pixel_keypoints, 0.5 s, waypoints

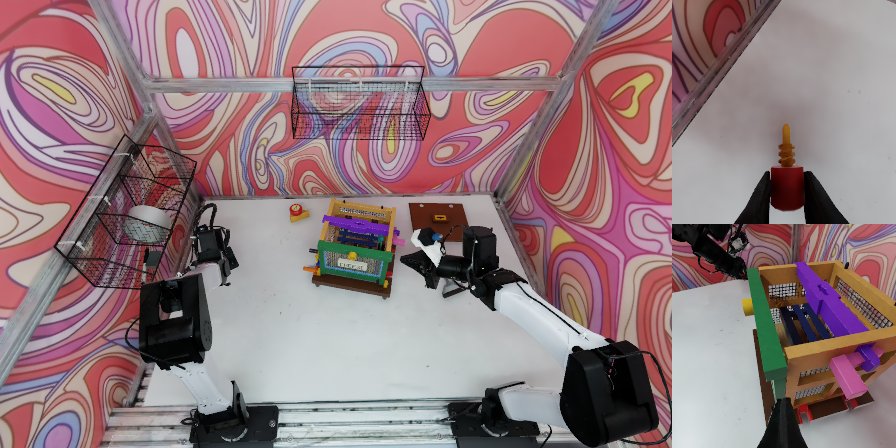R 176 92 823, -82 -8 56, 45 -70 56, 0. L -362 113 995, -34 1 94, 86 -40 31, 21. Camera 905, -1 -63 -77

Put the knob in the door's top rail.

R614566502564558501567549501 L391570470398556472391560481
